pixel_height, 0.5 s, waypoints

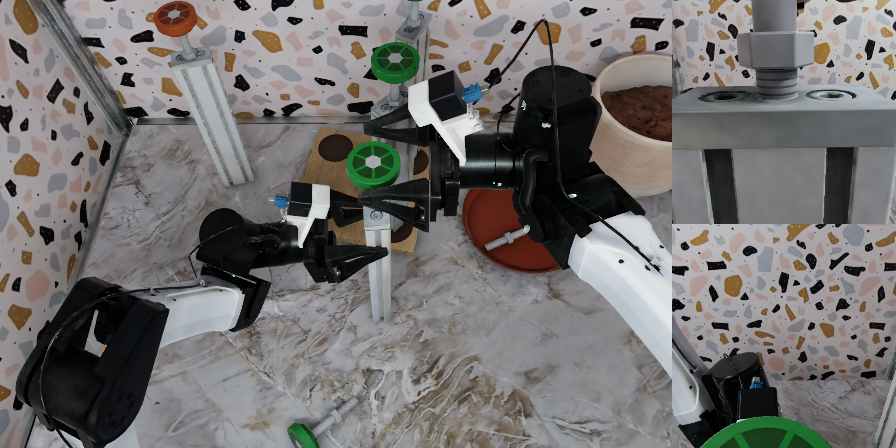R 4 470 360, -100 5 9, 9 -1 100, 86. L 3 604 353, 99 -16 2, 2 0 -100, 61. Camera 853, -7 85 52, 100 8 0

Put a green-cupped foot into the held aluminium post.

R373171381499465500502 L376230249500500500459
